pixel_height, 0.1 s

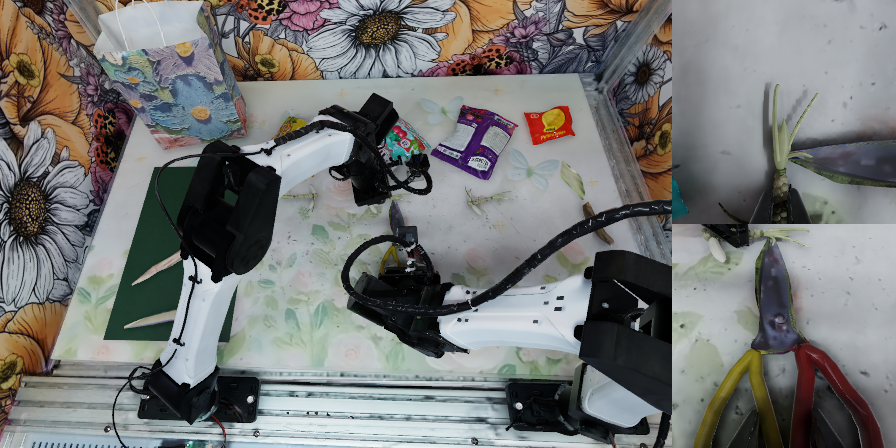R 87 687 249, 5 68 73, 100 -6 -1, 31. L 46 688 407, 29 96 3, 13 -1 -99, 10. Camera 702, -6 89 45, 100 6 0

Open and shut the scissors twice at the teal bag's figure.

R405269015500500500469 L379197016500500500498
